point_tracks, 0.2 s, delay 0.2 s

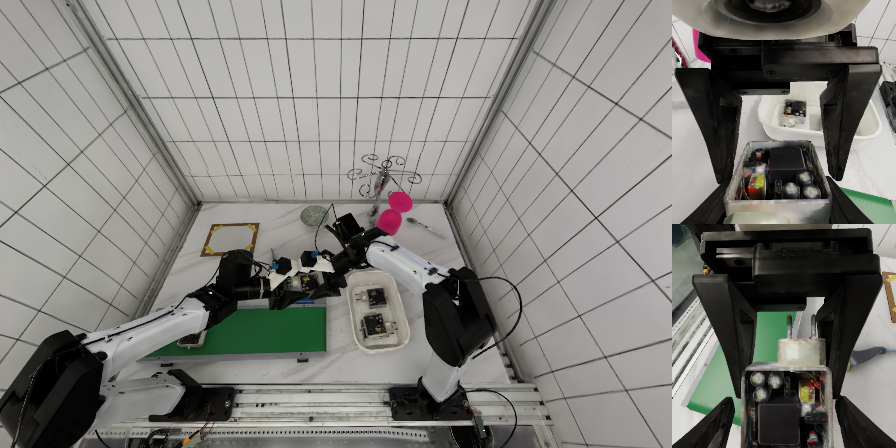R -68 166 689, -78 55 30, -26 -72 64, 77. L -95 170 683, 89 5 45, 27 74 -62, 59. Camera 800, 0 -65 -76
0: (345.6, 261.3, 0.653)
1: (315.5, 298.9, 0.658)
2: (308.5, 268.5, 0.720)
10: (257.1, 287.7, 0.629)
11: (304.5, 298.2, 0.658)
12: (299.4, 272.9, 0.707)

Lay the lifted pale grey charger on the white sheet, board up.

0: (357.1, 256.3, 0.641)
1: (326.7, 294.5, 0.648)
2: (318.8, 263.9, 0.710)
10: (243.8, 290.0, 0.627)
11: (291.5, 297.5, 0.662)
12: (287.7, 276.7, 0.703)
